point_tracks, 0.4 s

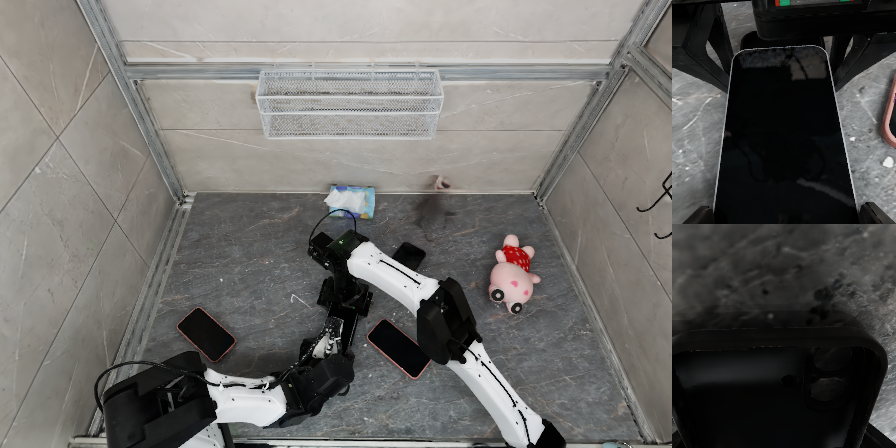R 23 221 963, 0 70 71, 96 20 -20, 74. L -8 284 876, 23 -23 95, 95 24 -17, 71. Camera 899, 0 -63 -77
0: (346.0, 283.1, 0.878)
1: (327.3, 306.6, 0.973)
2: (363.1, 315.7, 0.954)
10: (318.1, 378.8, 0.763)
11: (351.4, 352.9, 0.868)
12: (313.8, 341.0, 0.884)

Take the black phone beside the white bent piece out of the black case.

0: (346.0, 283.1, 0.878)
1: (330.5, 307.4, 0.971)
2: (359.8, 314.9, 0.956)
10: (318.5, 378.2, 0.761)
11: (348.7, 349.9, 0.868)
12: (316.7, 340.5, 0.881)
